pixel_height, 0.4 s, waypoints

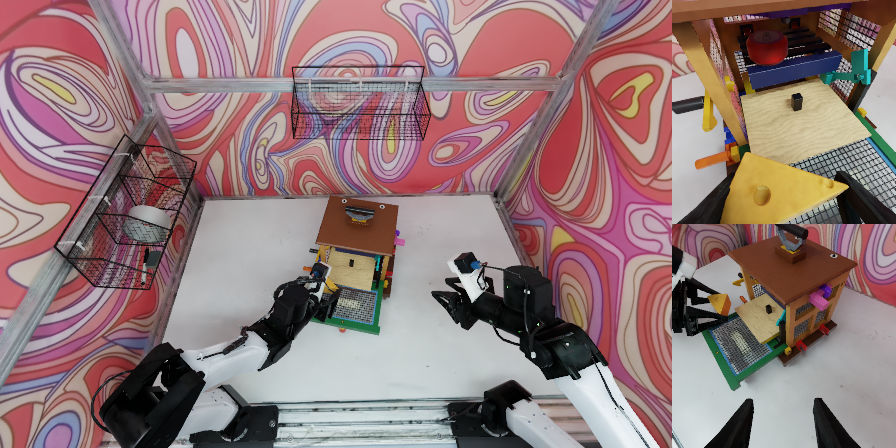R 234 646 340, -56 51 65, 77 2 64, 43. L -29 769 417, 46 39 80, 86 2 -51, 67. Camera 905, 0 77 63, 100 1 0

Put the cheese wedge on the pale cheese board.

R444289259500500500499 L341287142498501498496
